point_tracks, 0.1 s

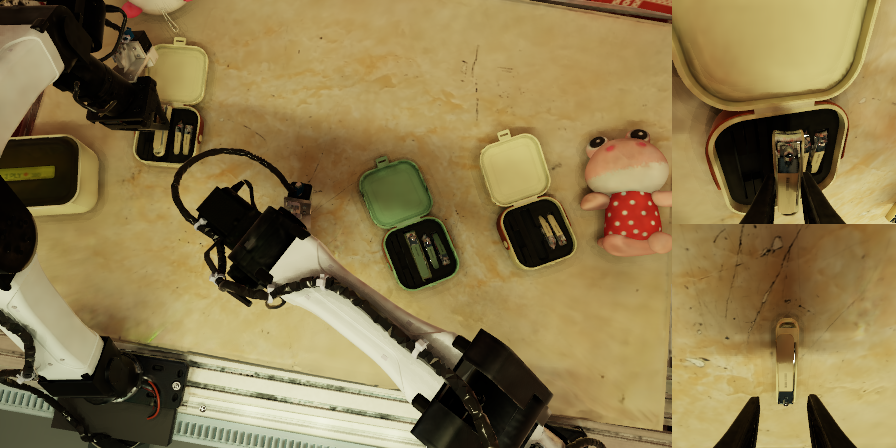R -69 69 699, 0 19 98, 98 18 -3, 33. L -293 -164 744, 26 21 94, 96 3 -27, 17. Camera 750, 0 -18 -98
0: (282.4, 260.6, 0.581)
1: (274.2, 265.9, 0.700)
2: (308.0, 272.3, 0.698)
10: (102.1, 87.5, 0.631)
11: (166.4, 123.6, 0.739)
12: (147.0, 124.2, 0.749)

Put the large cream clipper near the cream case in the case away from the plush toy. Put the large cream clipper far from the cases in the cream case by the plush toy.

0: (287.0, 260.9, 0.606)
1: (279.0, 266.7, 0.725)
2: (312.2, 272.9, 0.723)
10: (105.7, 94.4, 0.642)
11: (164.0, 128.8, 0.752)
12: (153.0, 129.1, 0.758)
